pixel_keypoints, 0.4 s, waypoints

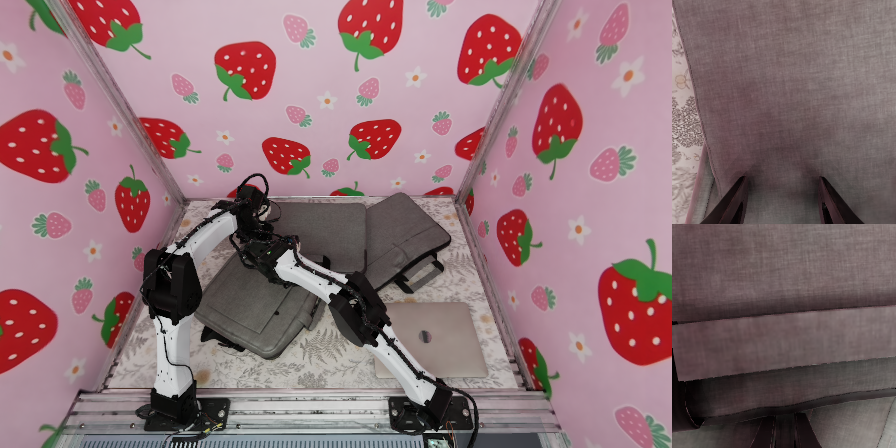R -132 165 926, 13 26 96, 98 9 -16, 13. L -251 51 993, 9 34 94, 97 16 -15, 50. Camera 879, -2 -63 -78

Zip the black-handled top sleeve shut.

R444574499450577499458578502 L418509509438530507422525506
